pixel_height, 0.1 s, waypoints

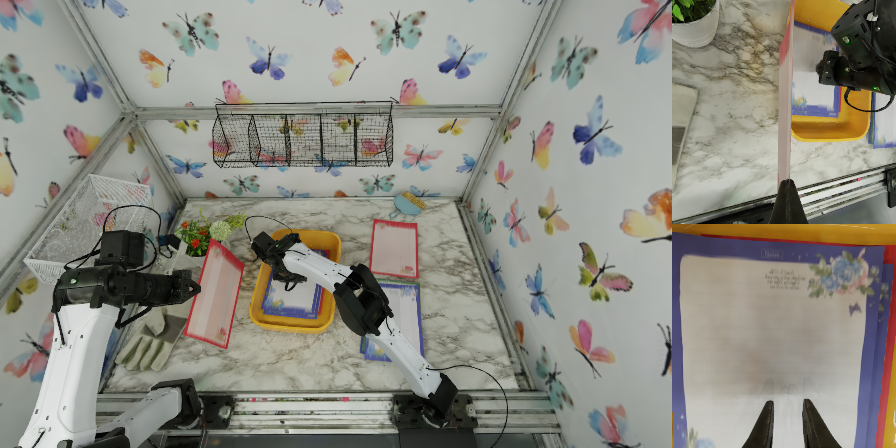R -135 856 491, 6 94 34, 100 -4 -7, 23. L -330 631 327, 33 85 42, 94 -34 -6, 1. Camera 901, -1 77 63, 100 1 0

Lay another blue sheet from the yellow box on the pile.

R299277026502502496501 L195289270500500501499
